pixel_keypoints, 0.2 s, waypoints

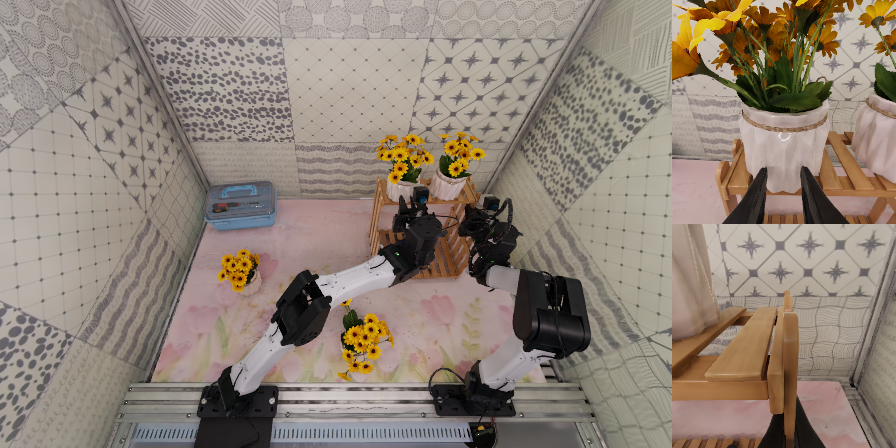R 421 -49 890, -4 -77 64, 100 -3 2, 5. L 197 -66 785, -5 -78 62, 100 -4 2, 28. Camera 884, 0 -63 -78

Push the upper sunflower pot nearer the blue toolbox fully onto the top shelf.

R646522500629477500635477500 L579512526578463526562463525
